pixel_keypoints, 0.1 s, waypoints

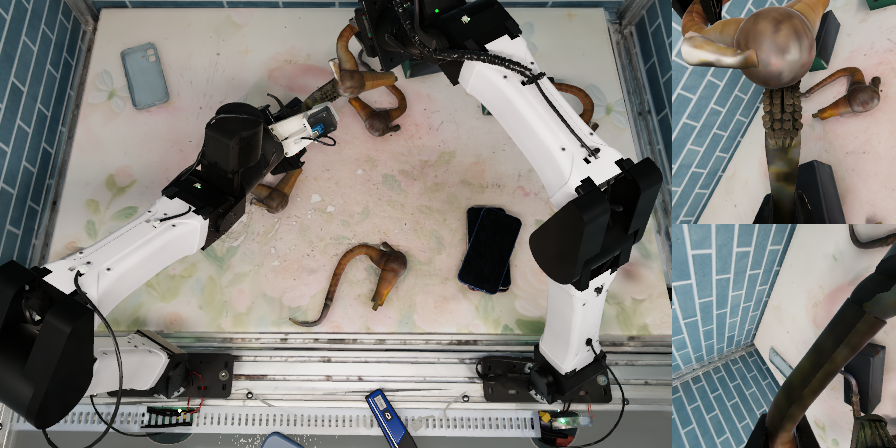R 34 -295 728, -48 -34 81, 35 77 54, 17. L -60 -171 763, 43 -63 65, 48 77 43, 14. Camera 843, -1 -34 -94

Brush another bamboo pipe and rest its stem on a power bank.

R545228493495218498500237486 L421397498465344493459328501
